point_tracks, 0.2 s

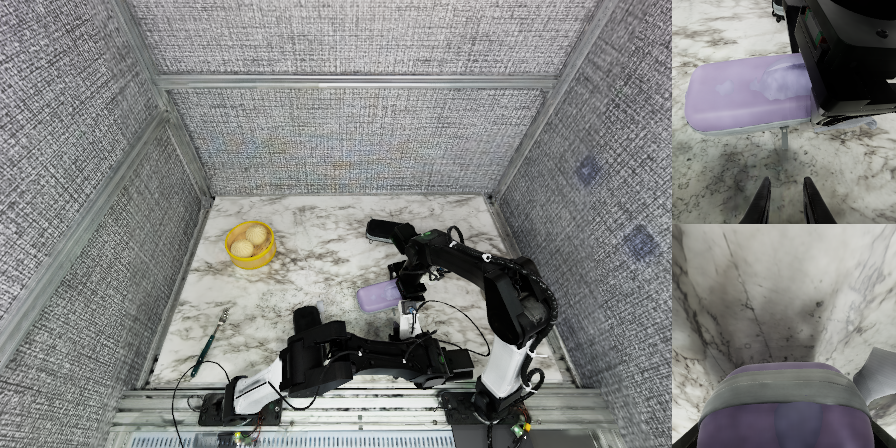R 192 206 912, -17 66 73, 27 74 -61, 83. L 174 276 819, -8 -25 96, 99 -8 6, 22. Camera 887, 0 -64 -77
0: (413.5, 270.3, 0.824)
1: (392.8, 277.7, 0.943)
2: (406.4, 307.7, 0.881)
10: (414.8, 355.1, 0.704)
11: (407.7, 324.8, 0.821)
12: (392.4, 326.3, 0.818)

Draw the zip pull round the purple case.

0: (413.6, 270.9, 0.824)
1: (393.7, 279.9, 0.940)
2: (406.1, 306.8, 0.883)
10: (414.7, 355.1, 0.703)
11: (407.8, 324.8, 0.820)
12: (392.3, 326.4, 0.817)
